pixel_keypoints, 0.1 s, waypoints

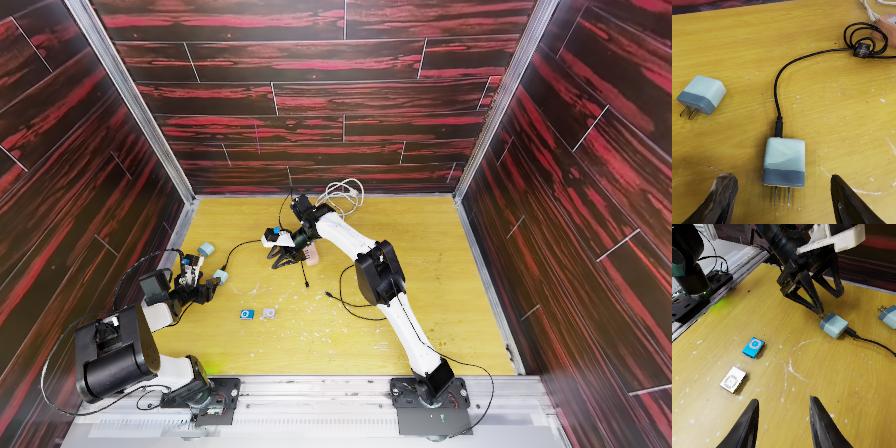R -191 113 873, -78 61 14, -44 -69 58, 37. L -414 176 924, 26 -27 93, 96 21 -20, 67. Camera 891, -1 -63 -78

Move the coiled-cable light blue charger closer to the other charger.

R468519500441564503436546497 L352606528390585525365574526
